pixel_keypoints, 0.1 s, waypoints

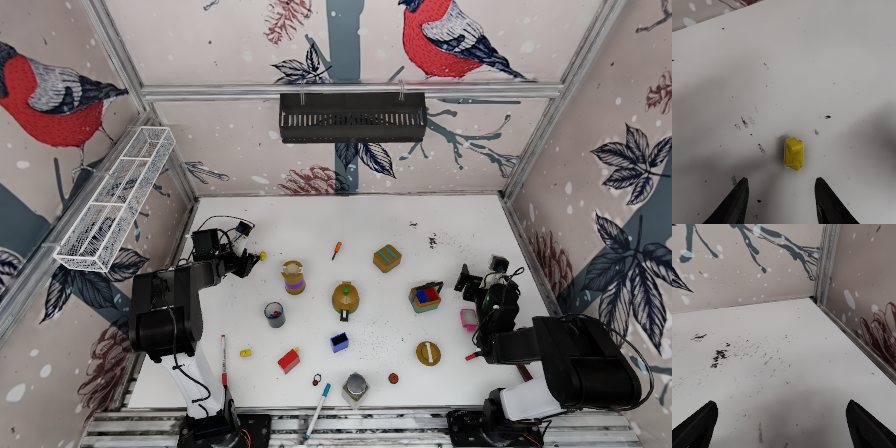R 403 133 907, 24 -56 79, 97 20 -16, 91. L -261 95 1005, 35 -10 93, 87 39 -29, 47. Camera 883, -1 -64 -77

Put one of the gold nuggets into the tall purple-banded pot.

R651621500 L389561501424557498409545499
